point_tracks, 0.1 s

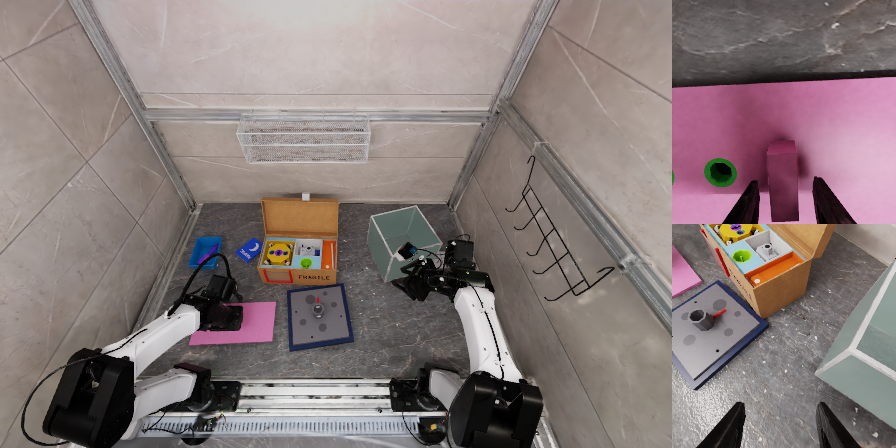R 185 151 797, -61 6 79, 62 -59 52, 50. L -326 306 875, -2 44 90, 100 -2 3, 37. Camera 905, 1 -65 -76
0: (438.3, 281.0, 0.702)
1: (394.5, 285.2, 0.779)
2: (406.5, 268.4, 0.815)
10: (218.6, 315.9, 0.767)
11: (241.6, 321.0, 0.876)
12: (223.4, 321.5, 0.874)

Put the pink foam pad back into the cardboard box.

0: (438.3, 281.0, 0.703)
1: (394.4, 285.3, 0.779)
2: (406.5, 268.4, 0.816)
10: (220.0, 316.1, 0.776)
11: (242.3, 320.3, 0.886)
12: (224.5, 321.2, 0.883)
